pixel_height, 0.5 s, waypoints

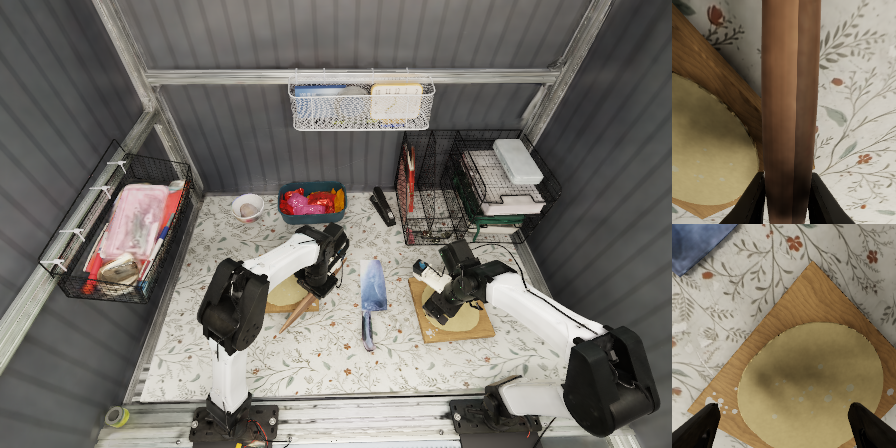R 276 798 385, -9 96 26, 68 -13 72, 88. L -63 822 423, -7 100 2, 79 7 -61, 27. Camera 882, -1 77 63, 100 1 0

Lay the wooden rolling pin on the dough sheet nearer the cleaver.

R440300084500500500500 L299285074510556501489
